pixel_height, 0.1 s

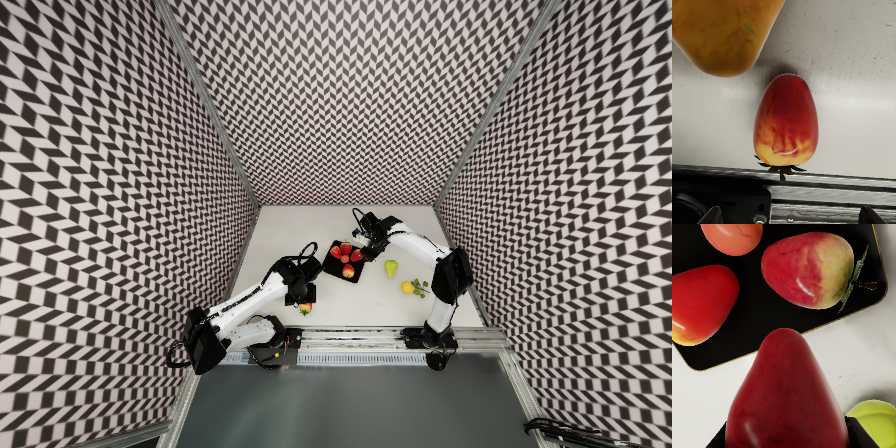R 143 754 422, -13 99 7, 71 4 71, 47. L -136 765 233, 1 100 0, 100 -1 9, 66. Camera 882, -1 78 63, 100 1 0

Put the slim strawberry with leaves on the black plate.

R366254139504487505496 L303300116500500500499
